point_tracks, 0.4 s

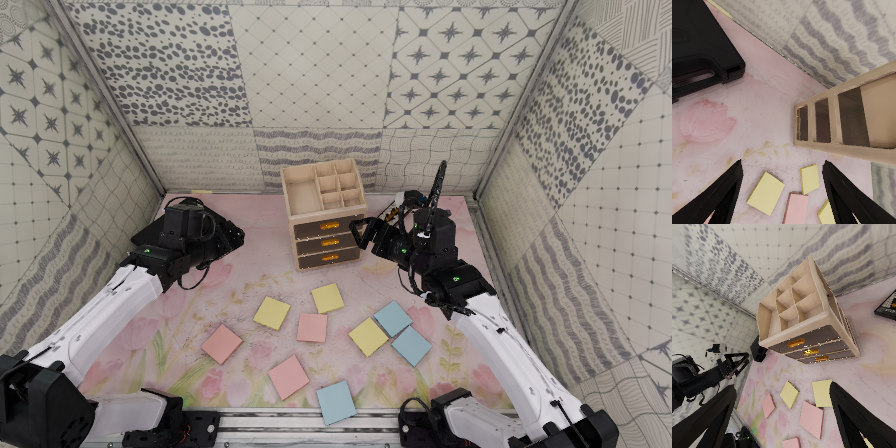R 71 16 717, -58 -32 75, 70 28 66, 93. L -269 44 818, 19 -11 97, 84 -49 -22, 82. Camera 872, 1 -64 -77
0: (409.3, 252.5, 0.628)
1: (351.1, 223.9, 0.680)
2: (383.8, 237.7, 0.755)
10: (199.2, 250.8, 0.701)
11: (243.9, 231.5, 0.807)
12: (212.5, 251.2, 0.830)

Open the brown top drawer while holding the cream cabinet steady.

0: (364.6, 260.7, 0.684)
1: (325.2, 232.0, 0.768)
2: (370.3, 230.4, 0.799)
10: (234.8, 209.0, 0.674)
11: (263.2, 191.1, 0.787)
12: (229.7, 203.6, 0.791)
